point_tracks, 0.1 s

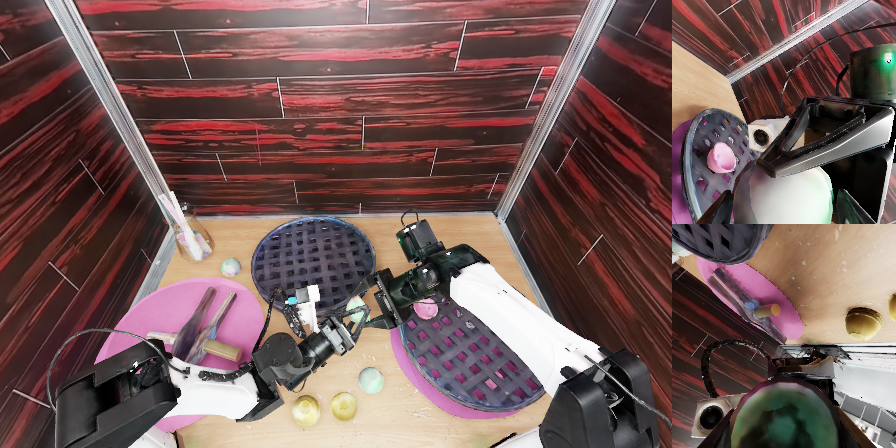R 47 176 649, -77 47 43, 43 88 -18, 59. L 47 180 648, 76 -53 36, 22 -31 -92, 66. Camera 796, -3 -70 -71
0: (410.3, 287.4, 0.598)
1: (350.5, 292.2, 0.656)
2: (367.8, 328.2, 0.642)
10: (312.5, 352.4, 0.604)
11: (365.6, 311.2, 0.608)
12: (353.3, 313.3, 0.687)

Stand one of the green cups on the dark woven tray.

0: (410.7, 287.0, 0.598)
1: (351.2, 292.4, 0.657)
2: (368.0, 327.2, 0.643)
10: (312.1, 352.9, 0.604)
11: (365.9, 311.5, 0.601)
12: (352.4, 313.4, 0.691)
